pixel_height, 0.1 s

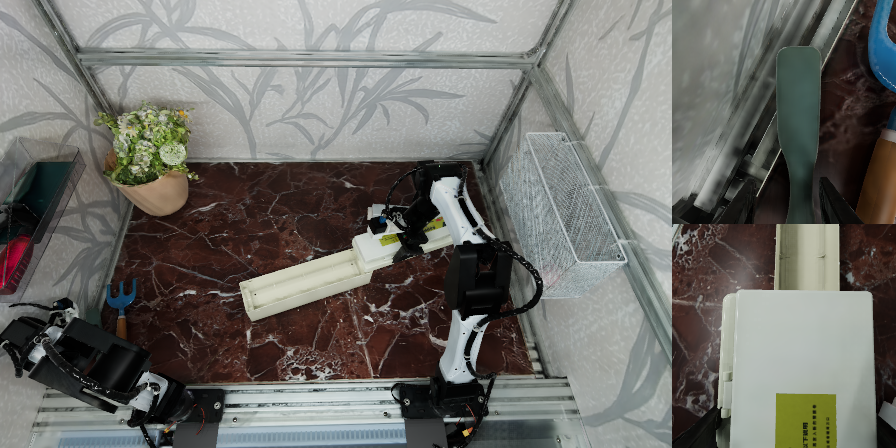R 154 836 480, -49 85 -18, -34 0 94, 85. L -571 964 266, -21 91 36, 88 1 48, 43. Camera 991, 2 84 54, 100 -3 0

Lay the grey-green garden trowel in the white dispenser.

R389245154500500500460 L098345013499501497499
